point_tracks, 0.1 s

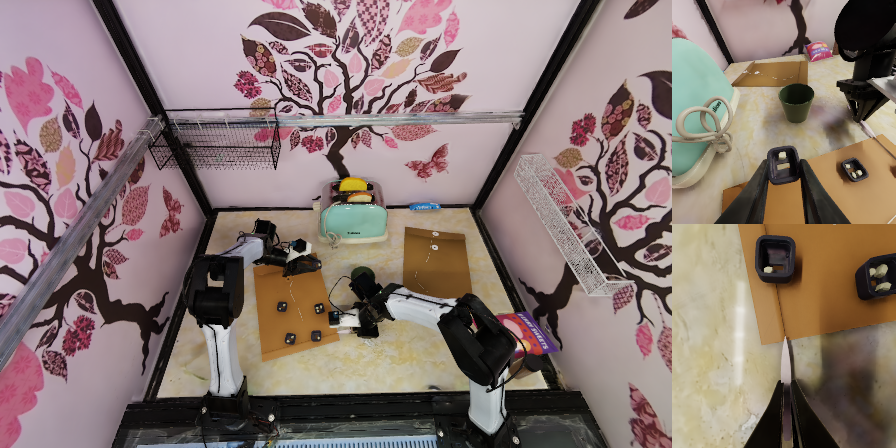R 57 332 891, -38 63 68, -8 -75 65, 9. L -77 132 933, 92 24 30, -2 82 -57, 31. Camera 907, 0 -65 -76
0: (372.0, 314.2, 0.809)
1: (354.7, 334.6, 0.881)
2: (353.6, 325.4, 0.900)
10: (276.6, 256.8, 0.896)
11: (312.0, 271.4, 0.918)
12: (313.1, 257.3, 0.947)

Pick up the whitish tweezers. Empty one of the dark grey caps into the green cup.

0: (375.7, 313.1, 0.805)
1: (357.9, 332.5, 0.879)
2: (357.1, 326.1, 0.892)
10: (276.6, 256.8, 0.896)
11: (312.1, 269.8, 0.921)
12: (313.0, 258.8, 0.944)
